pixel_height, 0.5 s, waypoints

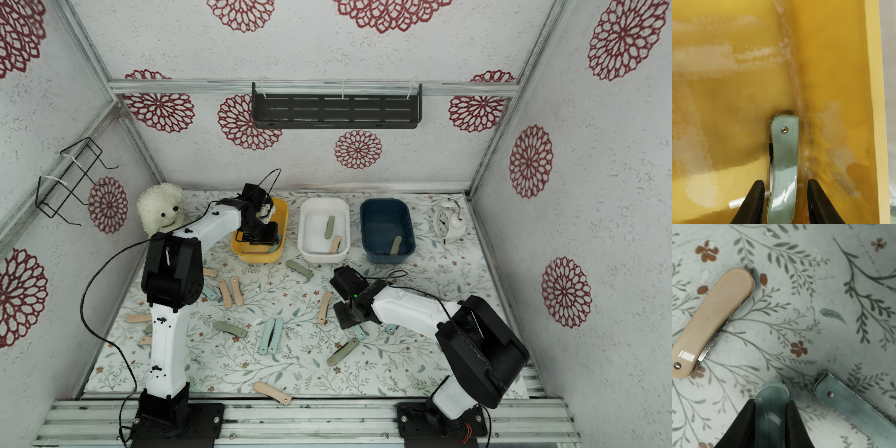R 44 841 375, -15 94 31, 92 2 40, 22. L -202 839 619, 25 93 27, 96 -21 -19, 29. Camera 879, 1 77 64, 100 -1 0

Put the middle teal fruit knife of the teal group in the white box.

R342284106500507506478 L255233111499469504509
